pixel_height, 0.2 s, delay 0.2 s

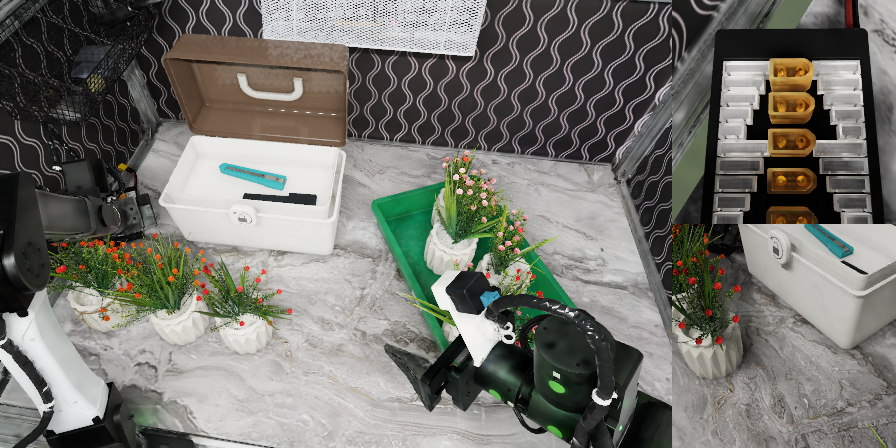R 104 477 223, -65 37 66, 71 0 70, 100. L -441 693 555, -24 75 61, 93 1 36, 94. Camera 720, 0 79 62, 100 0 0

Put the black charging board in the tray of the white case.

R423324243500500500501 L123218023501501499500
